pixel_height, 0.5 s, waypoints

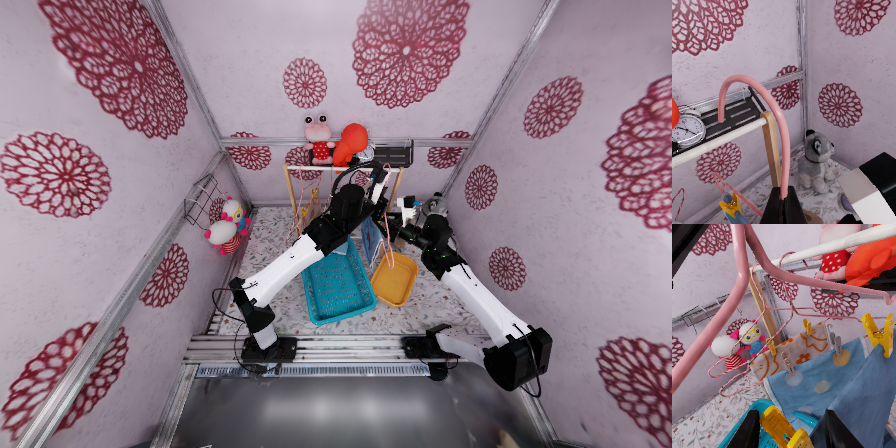R 148 515 448, -78 5 62, 61 30 73, 40. L 144 400 460, 66 3 75, 74 10 -66, 4. Camera 891, 0 77 63, 100 0 0

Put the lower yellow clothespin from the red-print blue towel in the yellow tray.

R378217375499509502495 L384190492500500500496
